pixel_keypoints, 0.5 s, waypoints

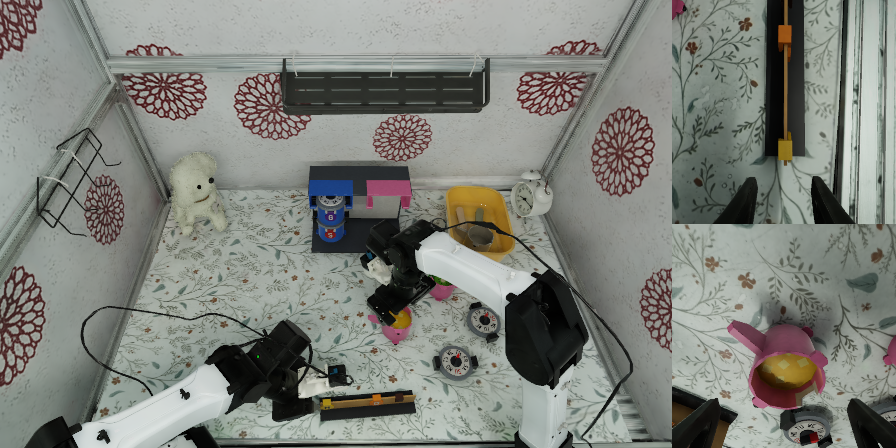R 137 185 886, 0 64 77, 77 -50 41, 94. L -44 340 782, 50 53 69, 8 76 -64, 37. Camera 897, 0 -64 -77

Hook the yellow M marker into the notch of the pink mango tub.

R569583501542650499580602502 L453735512488779514487738509
